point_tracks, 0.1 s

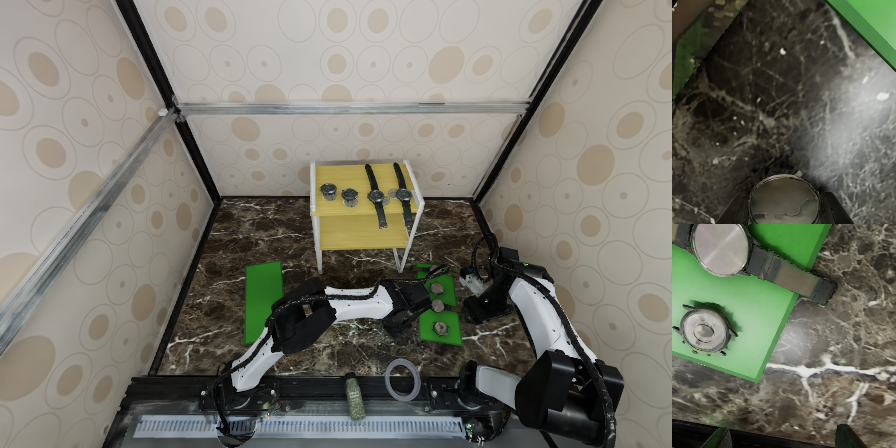R 399 261 778, 0 62 78, 96 -22 17, 55. L 177 317 859, 17 54 82, 52 66 -54, 39. Camera 876, 1 -64 -77
0: (496.0, 298.8, 0.684)
1: (465.2, 319.7, 0.772)
2: (488.2, 312.4, 0.784)
10: (392.5, 314.7, 0.761)
11: (398.6, 333.3, 0.843)
12: (386.7, 317.1, 0.875)

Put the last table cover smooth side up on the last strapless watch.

0: (495.4, 306.7, 0.667)
1: (458.8, 319.7, 0.764)
2: (483.1, 316.2, 0.774)
10: (394.2, 310.1, 0.734)
11: (399.2, 329.9, 0.817)
12: (387.6, 314.2, 0.847)
